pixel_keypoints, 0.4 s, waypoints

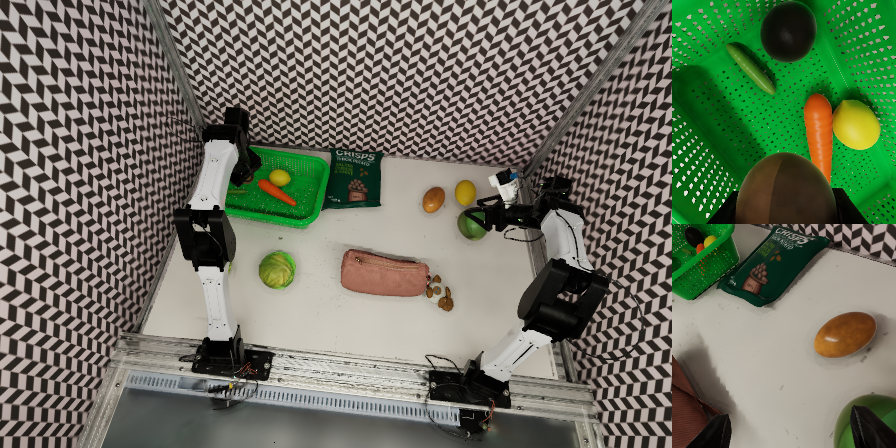R 380 -43 955, -69 -19 70, 71 -40 59, 66. L -265 -141 1028, -8 23 97, 66 -72 22, 47. Camera 978, 2 -51 -86

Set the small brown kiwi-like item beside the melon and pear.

R639494495589471470605456476 L431411468460428450455436469
